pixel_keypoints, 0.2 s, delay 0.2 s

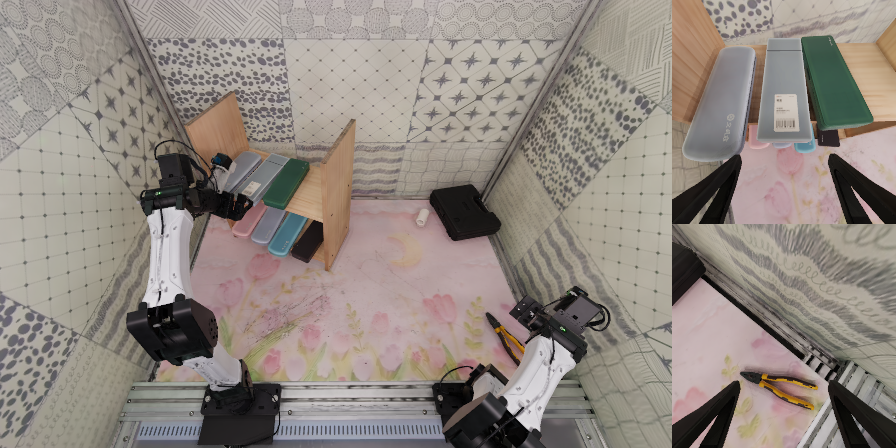R 542 258 756, 49 16 85, 64 60 -48, 92. L -278 -69 786, 31 -13 94, 91 33 -26, 92. Camera 898, 1 -63 -78

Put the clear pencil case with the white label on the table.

R711656500684623500726671500 L369467512415471512386455508
